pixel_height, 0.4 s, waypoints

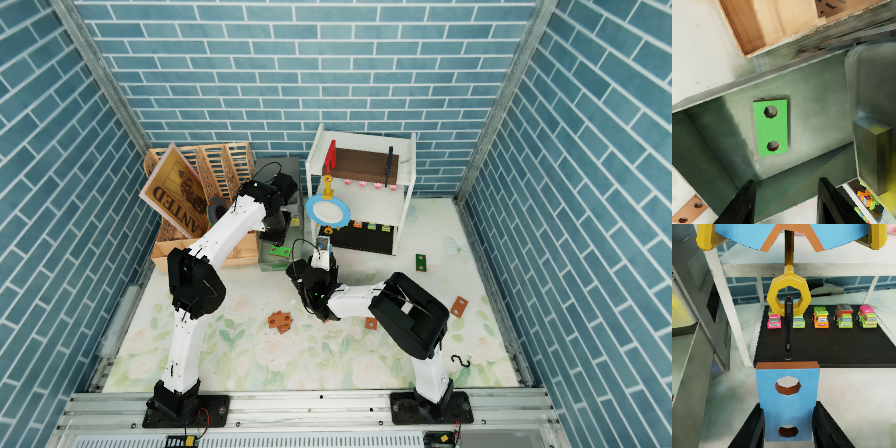R -28 776 518, 15 31 94, 99 0 -16, 34. L -170 750 563, -2 97 22, 21 -21 96, 45. Camera 894, 0 77 64, 100 -1 0

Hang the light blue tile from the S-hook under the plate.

R326254121502502501494 L280238144500500500499
